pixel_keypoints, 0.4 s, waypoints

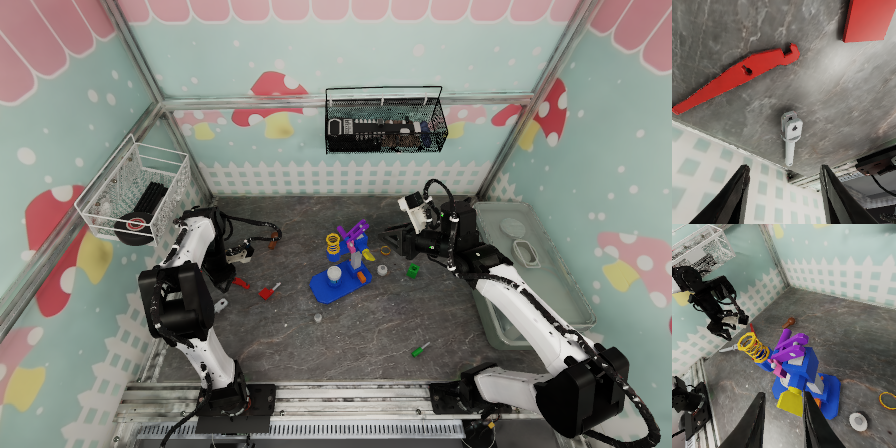R 130 27 738, -80 -13 59, 60 -30 74, 27. L -347 173 855, -15 75 64, 71 54 -46, 54. Camera 883, 0 -63 -78

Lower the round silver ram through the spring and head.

R596527499545520495555510503 L378553507389610493375583501
